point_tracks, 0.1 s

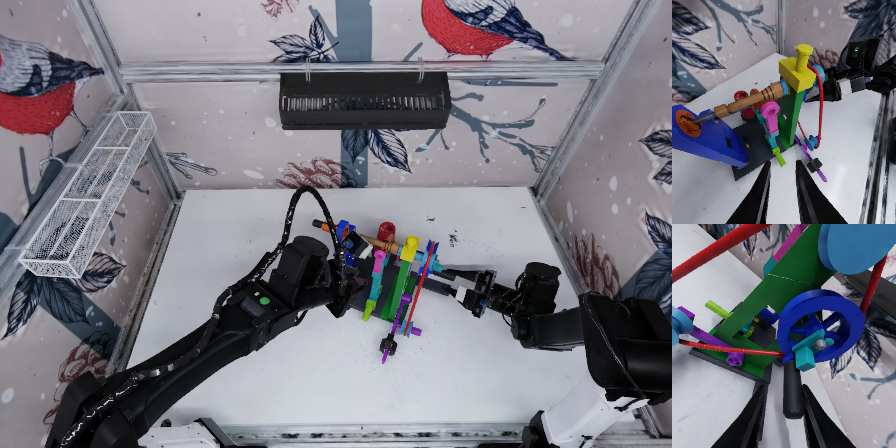R 260 129 883, -83 -28 48, 26 -96 -11, 37. L 43 107 754, 68 -6 73, 61 60 -52, 25. Camera 876, 0 -65 -76
0: (504.3, 300.3, 0.825)
1: (446.1, 292.3, 0.886)
2: (453.5, 268.7, 0.879)
10: (314.2, 290.2, 0.666)
11: (365.8, 286.7, 0.743)
12: (350.9, 271.3, 0.766)

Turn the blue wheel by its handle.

0: (504.4, 296.8, 0.825)
1: (446.2, 288.2, 0.886)
2: (454.0, 264.4, 0.878)
10: (314.2, 290.5, 0.667)
11: (365.4, 286.8, 0.745)
12: (350.7, 271.6, 0.767)
